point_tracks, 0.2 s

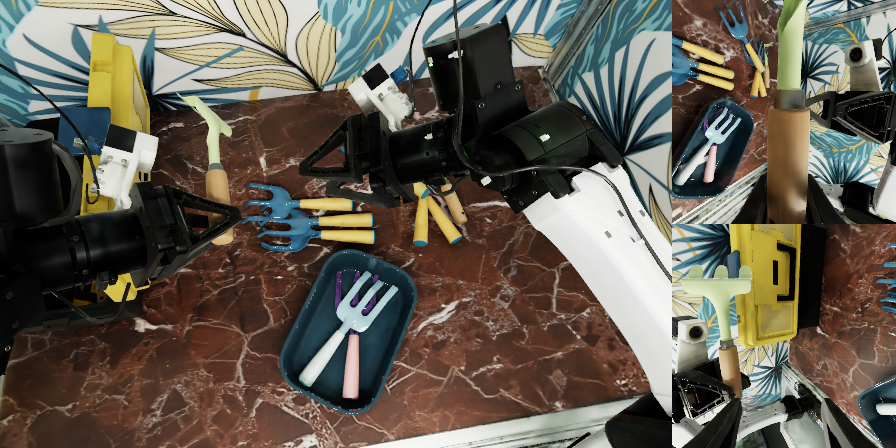R -14 -53 486, -89 17 42, 45 27 85, 59. L -117 -2 447, 74 -18 65, 54 -43 -73, 23. Camera 757, 0 -40 -92
0: (428.1, 151.8, 0.436)
1: (305.9, 163.6, 0.452)
2: (339.1, 189.0, 0.519)
10: (96.8, 247.3, 0.369)
11: (231.1, 212.8, 0.432)
12: (216.7, 230.5, 0.463)

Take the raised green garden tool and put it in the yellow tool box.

0: (447.7, 153.0, 0.452)
1: (331.9, 173.4, 0.480)
2: (366.7, 192.4, 0.545)
10: (49.6, 246.3, 0.358)
11: (186.3, 217.1, 0.439)
12: (178.7, 224.9, 0.452)
